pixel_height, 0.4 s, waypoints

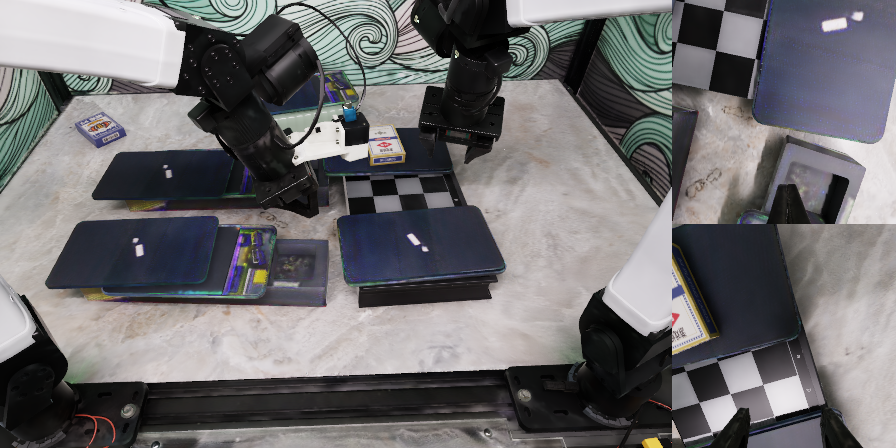R 155 391 540, 2 95 30, 97 6 -25, 47. L -43 400 435, 39 92 11, 27 0 -96, 0. Camera 508, -2 70 71, 100 2 0

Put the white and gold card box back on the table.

R422133124500483495544 L290216105496498509500
